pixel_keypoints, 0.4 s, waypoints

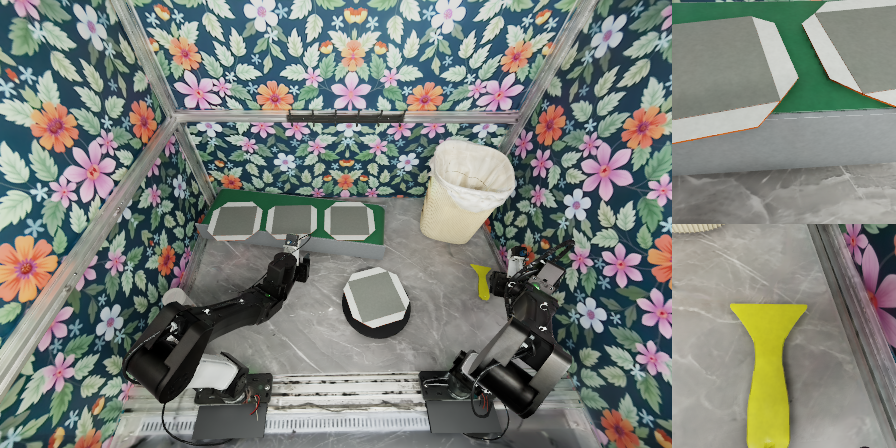R 513 173 865, 19 -4 98, 97 15 -19, 57. L -117 99 895, 19 -43 88, 98 17 -13, 54. Camera 898, 1 -64 -77

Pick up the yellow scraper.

R689610476654592476677596487 L474600431501575435482564444
